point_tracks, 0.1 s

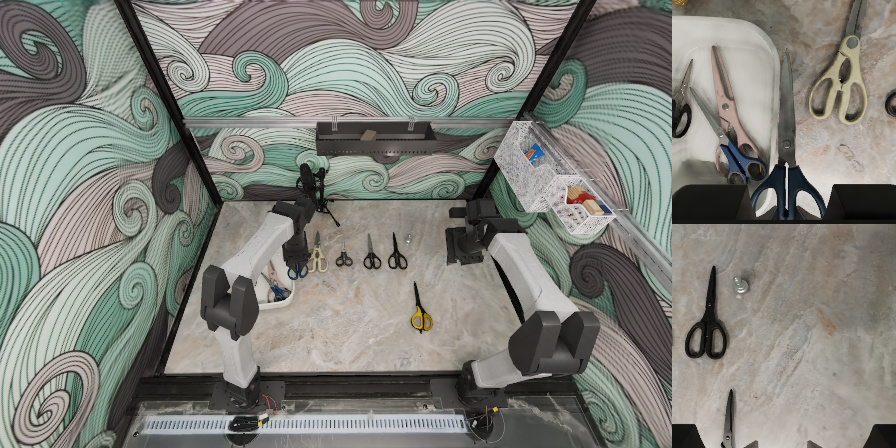R 369 121 836, 0 26 97, 100 0 0, 41. L -121 143 852, -9 51 86, 98 -12 17, 14. Camera 878, 0 -65 -76
0: (475.1, 257.9, 0.720)
1: (445.8, 263.4, 0.836)
2: (465.5, 263.3, 0.836)
10: (296.1, 253.6, 0.750)
11: (303.0, 268.7, 0.855)
12: (292.1, 270.3, 0.849)

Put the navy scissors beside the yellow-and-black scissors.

0: (475.3, 258.4, 0.724)
1: (446.3, 265.1, 0.838)
2: (465.7, 264.9, 0.839)
10: (297.8, 249.3, 0.743)
11: (303.6, 263.8, 0.850)
12: (297.2, 264.9, 0.847)
